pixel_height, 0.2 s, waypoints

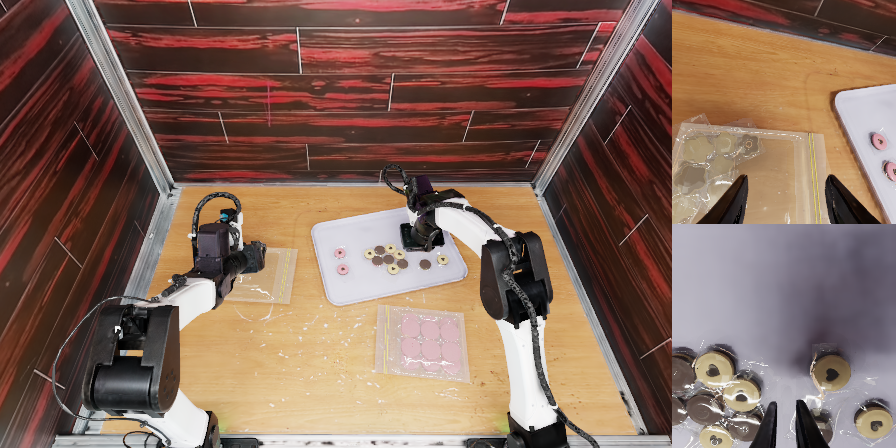R 208 860 610, -3 97 24, 100 1 9, 11. L -204 788 554, 22 59 77, 96 -26 -7, 53. Camera 899, 0 78 63, 100 0 0

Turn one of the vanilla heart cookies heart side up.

R412253015498500498492 L250237139513495494501
